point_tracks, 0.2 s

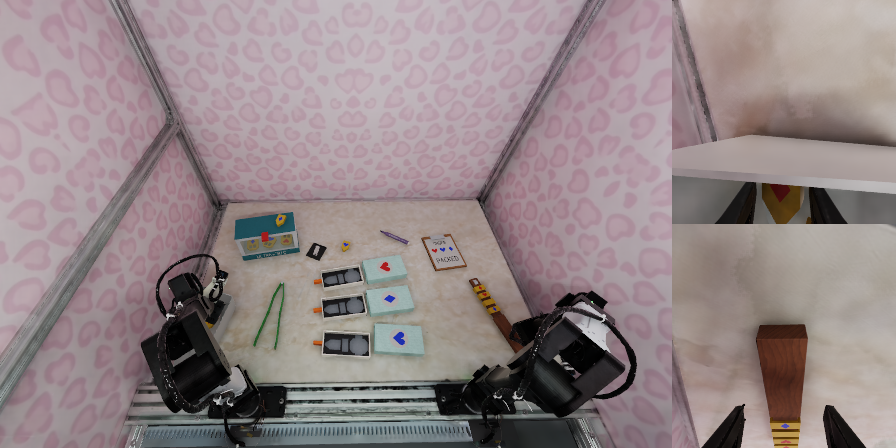R 540 320 814, -5 47 88, -96 21 -17, 52. L -408 266 908, -21 22 95, 90 43 10, 36. Camera 893, 0 -64 -77
0: (551.4, 328.2, 0.709)
1: (531.9, 330.6, 0.820)
2: (510.7, 337.4, 0.808)
10: (201.2, 308.4, 0.794)
11: (218.5, 309.3, 0.911)
12: (202.1, 302.3, 0.906)

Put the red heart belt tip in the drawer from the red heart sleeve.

0: (551.5, 328.1, 0.709)
1: (531.9, 330.6, 0.820)
2: (510.9, 337.3, 0.808)
10: (200.5, 307.6, 0.790)
11: (218.9, 308.7, 0.908)
12: (200.7, 300.9, 0.902)
